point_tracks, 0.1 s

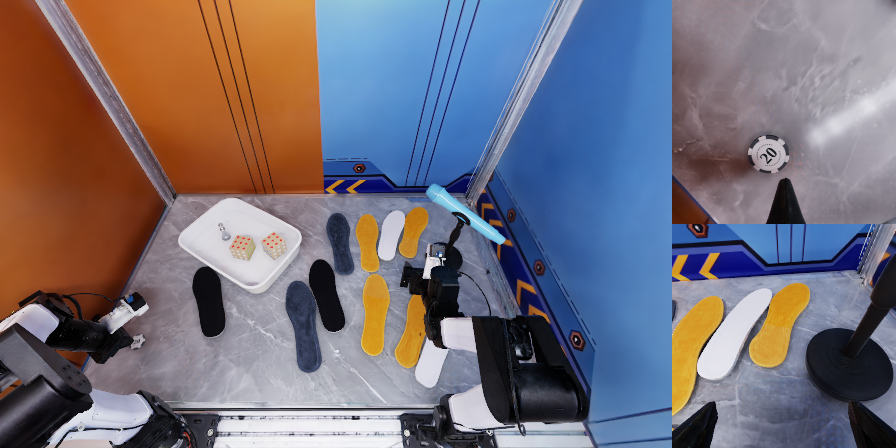R 252 124 824, 8 -42 90, 100 7 -6, 92. L -524 297 722, 14 47 87, 83 42 -36, 0. Camera 788, -1 -65 -76
0: (433.2, 294.1, 0.716)
1: (404.3, 265.5, 0.827)
2: (443.7, 268.7, 0.821)
10: (84.5, 335.9, 0.618)
11: (129.9, 344.3, 0.719)
12: (125.3, 339.8, 0.726)

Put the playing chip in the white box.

0: (433.2, 294.0, 0.716)
1: (404.3, 265.4, 0.827)
2: (443.7, 268.6, 0.821)
10: (82.4, 334.9, 0.613)
11: (128.2, 343.7, 0.714)
12: (123.6, 339.1, 0.721)
